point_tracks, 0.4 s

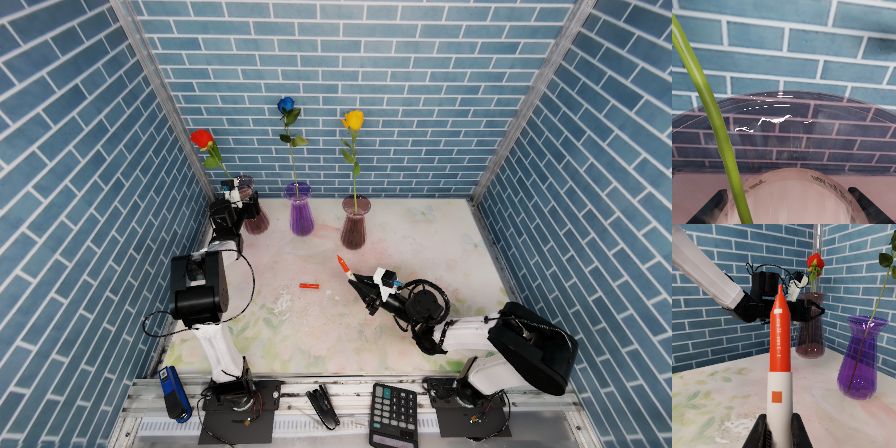R 51 152 750, -86 -47 20, 50 -67 55, 14. L -314 -101 957, 5 -70 71, 99 -3 -10, 70. Camera 888, 1 -64 -77
0: (394.4, 303.3, 0.726)
1: (351.8, 284.9, 0.740)
2: (357.6, 275.1, 0.759)
10: (234.8, 218.9, 0.872)
11: (258.1, 194.6, 0.952)
12: (233.2, 195.5, 0.962)

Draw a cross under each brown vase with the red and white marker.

0: (394.4, 303.3, 0.726)
1: (353.1, 282.7, 0.744)
2: (356.5, 277.0, 0.755)
10: (234.4, 226.4, 0.897)
11: (248.6, 201.0, 0.978)
12: (234.8, 201.3, 0.977)
